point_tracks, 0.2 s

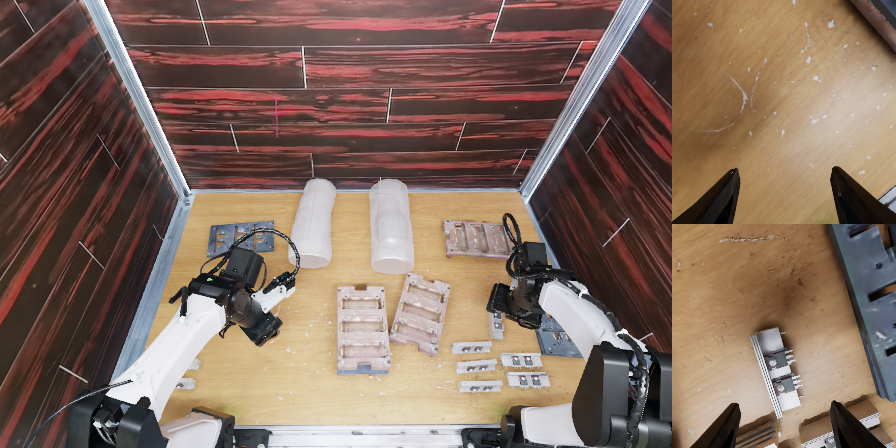R 416 214 871, 13 44 89, 90 33 -29, 62. L -159 225 815, 20 46 87, 69 56 -46, 62. Camera 890, -1 -63 -78
0: (523.8, 299.6, 0.764)
1: (489.8, 305.6, 0.883)
2: (525.0, 319.1, 0.859)
10: (243.3, 309.9, 0.711)
11: (277.0, 335.6, 0.796)
12: (255.2, 311.1, 0.833)

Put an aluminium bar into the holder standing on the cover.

0: (519.4, 298.4, 0.769)
1: (496.3, 301.5, 0.892)
2: (525.0, 326.5, 0.849)
10: (207.0, 320.8, 0.706)
11: (246.5, 338.0, 0.801)
12: (219.0, 319.4, 0.828)
